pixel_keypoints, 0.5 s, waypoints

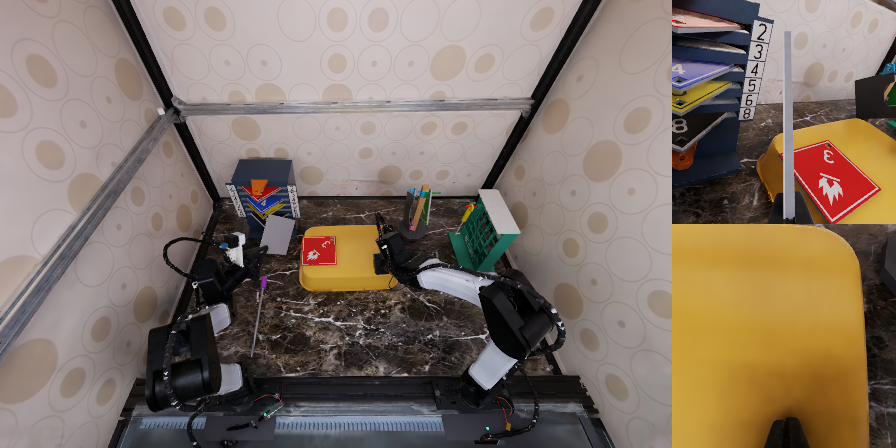R 161 116 936, -9 -4 99, 99 -9 9, 0. L -221 77 844, 55 -59 59, 82 22 -53, 5. Camera 879, -1 -64 -77

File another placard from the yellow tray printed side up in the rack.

R558564502545556502551555502 L390595488418550504414544484
